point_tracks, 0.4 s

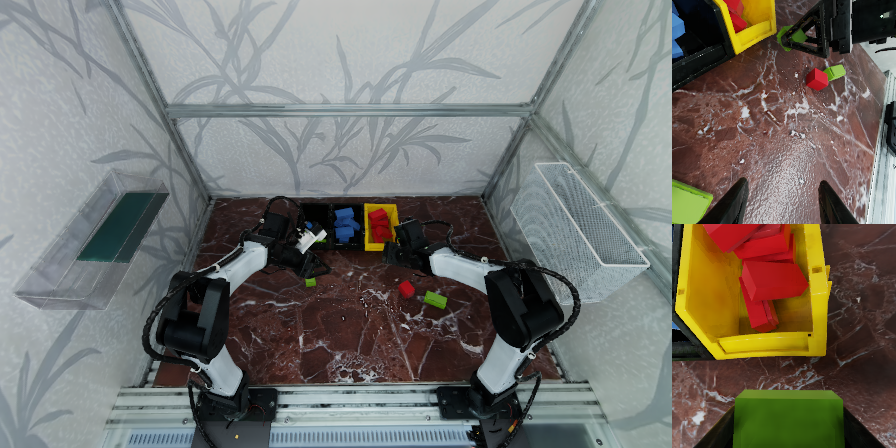R 191 102 963, -16 8 98, 97 21 14, 63. L -39 125 860, 79 31 53, 47 24 -85, 49. Camera 884, 0 -64 -77
0: (409.3, 256.1, 0.845)
1: (382.4, 252.7, 0.958)
2: (406.3, 257.6, 0.969)
10: (286.3, 256.4, 0.797)
11: (327.8, 271.3, 0.831)
12: (317.6, 262.7, 0.890)

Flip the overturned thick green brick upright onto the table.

0: (419.4, 261.4, 0.818)
1: (385.5, 252.1, 0.910)
2: (392.8, 260.2, 0.927)
10: (317.0, 240.7, 0.859)
11: (357.6, 255.5, 0.838)
12: (355.6, 244.5, 0.907)
